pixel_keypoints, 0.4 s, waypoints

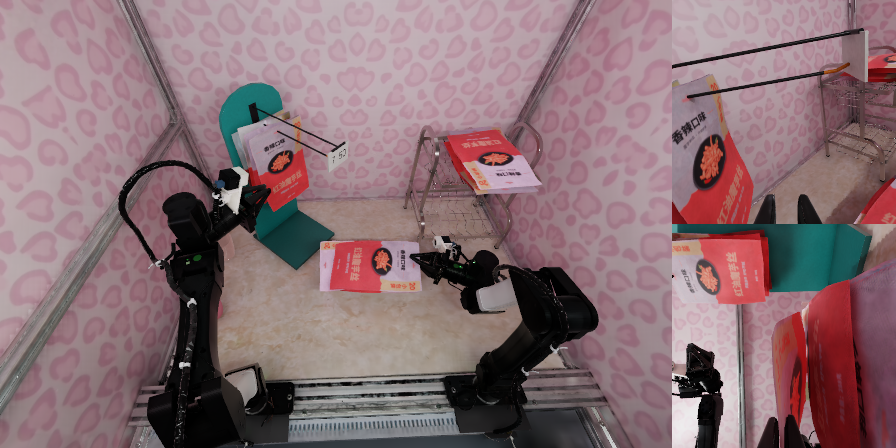R 234 101 839, -91 -31 27, -1 66 75, 3. L -168 -77 651, 64 -60 48, 76 58 -29, 14. Camera 870, 0 -66 -75

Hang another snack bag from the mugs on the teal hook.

R620569453580537465580541458 L407529501451486511443475503
